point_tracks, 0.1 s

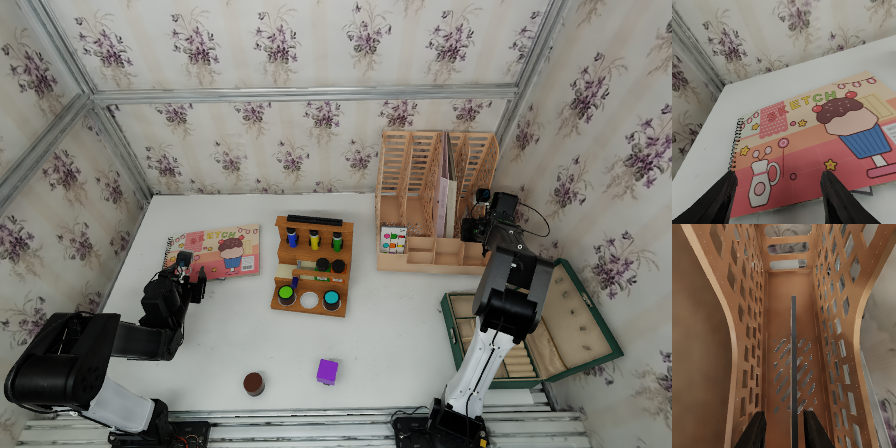R 399 16 1018, 5 -4 100, 100 7 -4, 25. L -394 119 916, -12 -56 82, 95 18 26, 61. Camera 873, 0 -65 -76
0: (486.3, 231.8, 0.898)
1: (462.9, 228.9, 1.019)
2: (478.1, 229.9, 1.017)
10: (176.5, 302.1, 0.818)
11: (204.0, 270.8, 0.927)
12: (171.8, 266.4, 0.906)

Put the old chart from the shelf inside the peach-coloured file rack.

0: (490.2, 232.9, 0.877)
1: (465.5, 230.0, 0.998)
2: (481.3, 231.2, 0.996)
10: (182.4, 305.8, 0.816)
11: (212.4, 276.1, 0.926)
12: (184.5, 262.4, 0.895)
